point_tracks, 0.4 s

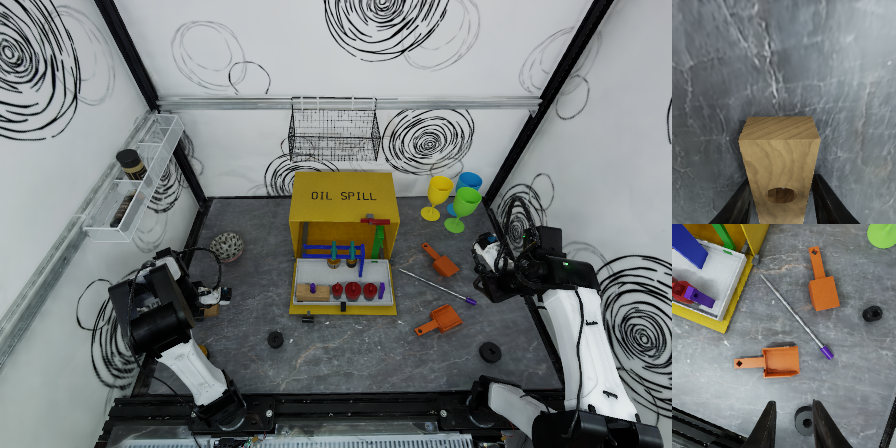R 364 147 755, -18 23 96, 93 -27 25, 28. L -413 266 924, 0 64 77, 19 75 -63, 42. Camera 901, 1 -64 -77
0: (519.3, 280.7, 0.641)
1: (474.8, 286.5, 0.749)
2: (490.4, 280.3, 0.761)
10: (184.6, 293.1, 0.832)
11: (198.9, 321.3, 0.904)
12: (200.8, 302.1, 0.943)

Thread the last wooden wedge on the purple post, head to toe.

0: (519.3, 280.8, 0.641)
1: (474.7, 286.5, 0.750)
2: (490.4, 280.3, 0.761)
10: (183.5, 290.9, 0.820)
11: (198.6, 317.0, 0.898)
12: (200.0, 303.5, 0.926)
